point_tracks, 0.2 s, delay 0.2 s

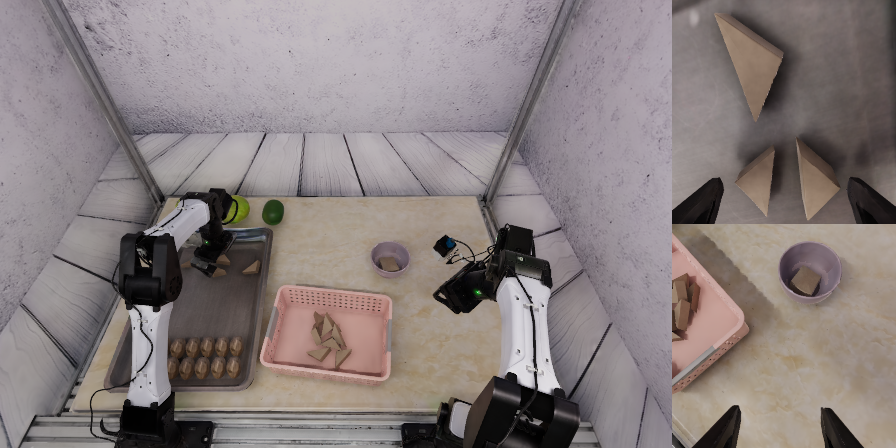R 249 145 802, -35 23 91, 78 -47 42, 54. L -352 110 1058, -15 65 75, 29 -69 66, 85. Camera 887, -2 -67 -74
0: (486.4, 284.8, 0.693)
1: (436.3, 298.1, 0.787)
2: (457.8, 279.9, 0.818)
10: (212.4, 235.9, 0.968)
11: (225.6, 248.1, 1.093)
12: (207.6, 275.4, 1.023)

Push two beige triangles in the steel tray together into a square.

0: (486.3, 284.7, 0.693)
1: (436.1, 298.2, 0.786)
2: (457.9, 279.7, 0.818)
10: (211.3, 234.4, 0.963)
11: (224.8, 246.0, 1.088)
12: (206.7, 273.7, 1.020)
